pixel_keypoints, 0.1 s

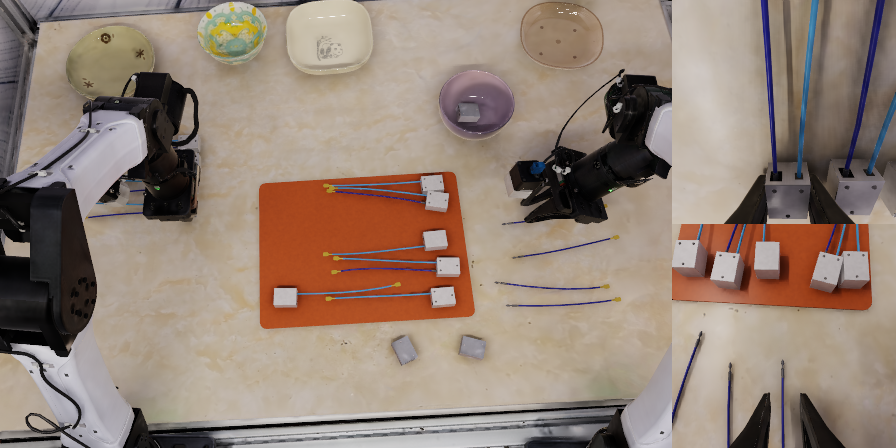R 285 -22 870, -53 39 75, -12 -91 39, 23. L -231 -26 921, 4 37 93, -1 -93 38, 24. Camera 853, -4 -37 -93

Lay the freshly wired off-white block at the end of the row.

R762430518695505516688462517 L327422500352448503350501497
